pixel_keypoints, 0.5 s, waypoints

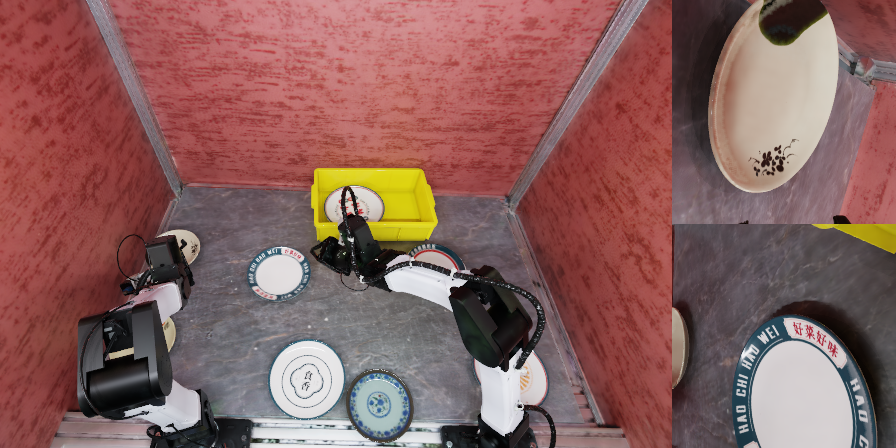R -46 77 927, -66 -3 75, 65 48 59, 27. L -420 100 915, -40 -16 90, -27 -92 -28, 32. Camera 883, 4 -63 -78

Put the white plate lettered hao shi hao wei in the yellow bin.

R515559508479546510493559512 L339577500337546501343568499
